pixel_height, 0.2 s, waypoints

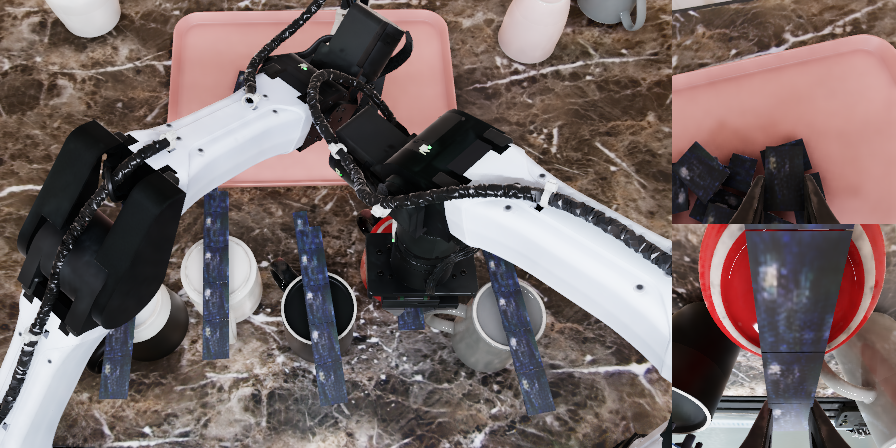R 90 682 189, 0 99 -17, 100 0 1, 26. L 24 742 501, 10 75 66, 98 4 -19, 26. Camera 787, 2 93 38, 100 -2 0

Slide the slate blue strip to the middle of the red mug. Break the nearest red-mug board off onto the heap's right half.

R411303105500500499474 L350067060507499495474
